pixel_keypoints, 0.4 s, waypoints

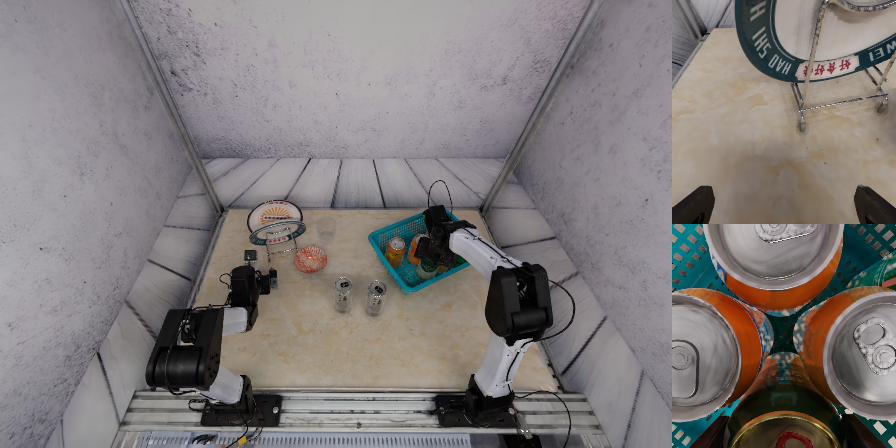R 325 114 957, 14 37 92, 92 30 -26, 66. L -265 161 951, -9 -33 94, 100 -2 9, 88. Camera 898, -1 -66 -75

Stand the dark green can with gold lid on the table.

R606519444587532450610542452 L415601500
